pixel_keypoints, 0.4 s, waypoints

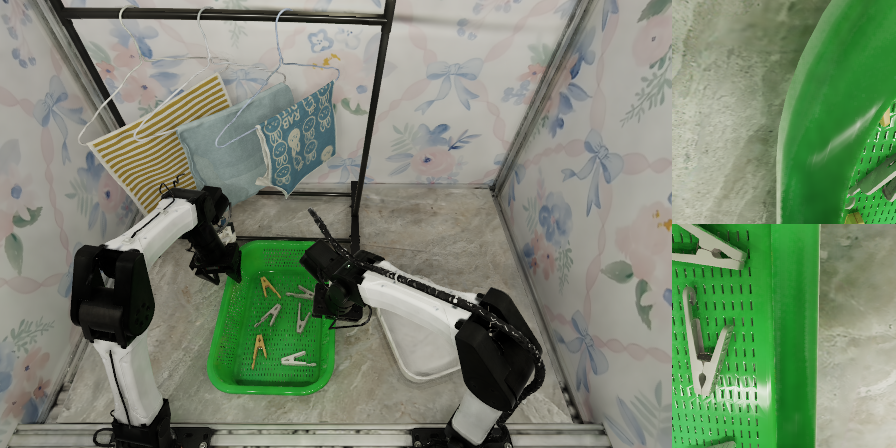R -9 197 840, -17 45 88, 98 14 12, 51. L -264 133 906, 17 72 67, 98 -10 -14, 50. Camera 882, 1 -63 -77

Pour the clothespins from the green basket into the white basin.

R506611525483631522509635521 L377535511411581512382585514
